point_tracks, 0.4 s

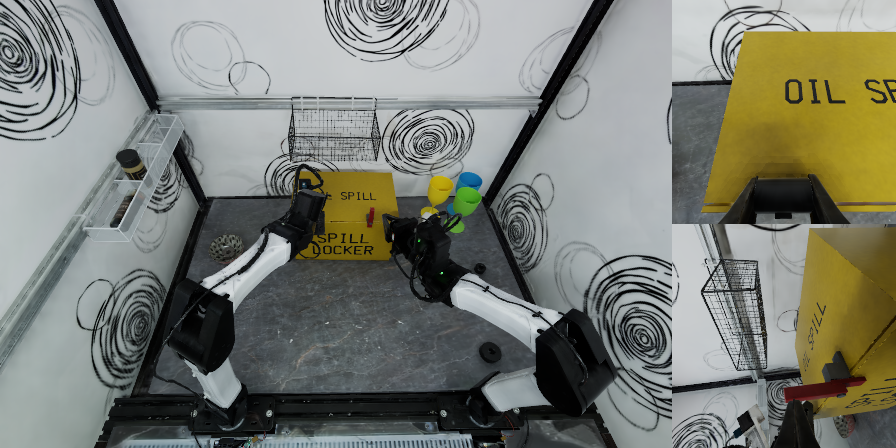R 137 -17 820, -40 -60 69, 4 74 67, 0. L -80 -25 886, 0 -25 97, 100 1 1, 34. Camera 901, 1 -64 -77
0: (412.3, 246.9, 0.737)
1: (387.0, 214.9, 0.813)
2: (386.4, 220.5, 0.827)
10: (304.4, 226.2, 0.770)
11: (317.8, 215.6, 0.886)
12: (299.1, 215.4, 0.886)

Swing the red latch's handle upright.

0: (422.0, 255.1, 0.725)
1: (395.5, 222.8, 0.804)
2: (395.0, 228.5, 0.817)
10: (304.4, 226.2, 0.770)
11: (315.9, 215.6, 0.886)
12: (301.0, 215.4, 0.886)
